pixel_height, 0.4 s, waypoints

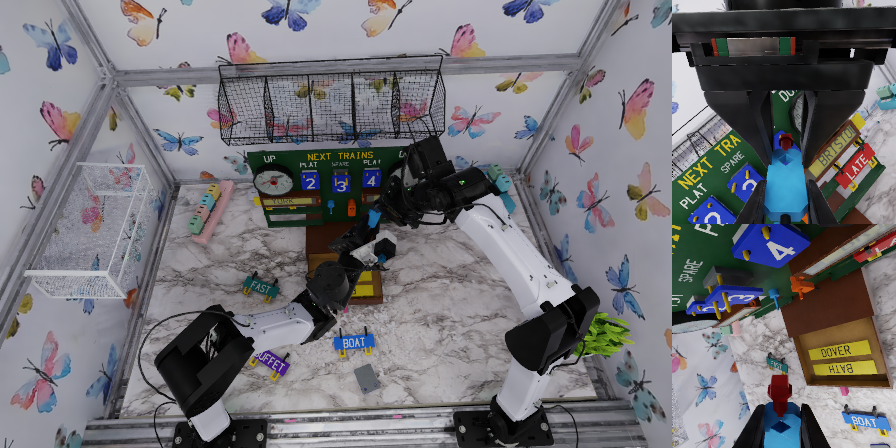R 79 656 491, -52 76 39, 73 63 -27, 25. L 58 669 461, 43 -14 89, 73 64 -25, 26. Camera 945, -2 82 57, 100 2 0

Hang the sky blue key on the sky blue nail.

R379209291500499500489 L370224277500500500514
